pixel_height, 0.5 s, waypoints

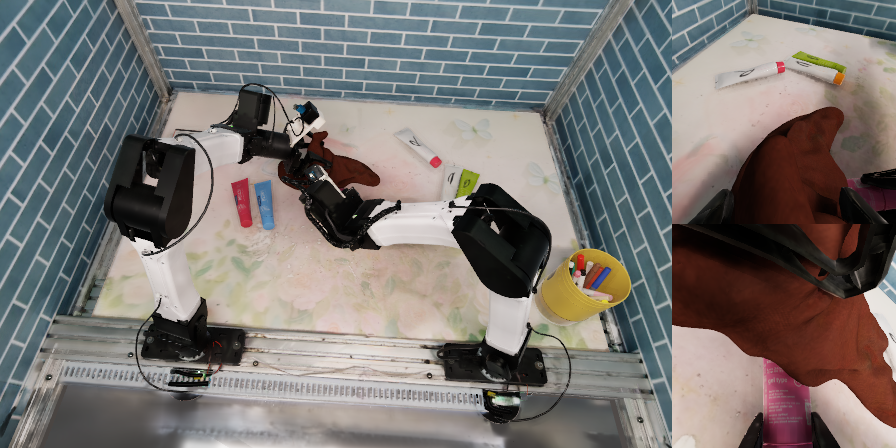R 26 746 510, 0 60 80, 81 -47 35, 28. L -18 686 593, 88 44 19, 25 -7 -97, 64. Camera 830, 2 86 51, 100 -2 0

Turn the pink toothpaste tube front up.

R339197089502500503482 L319146130506496501468
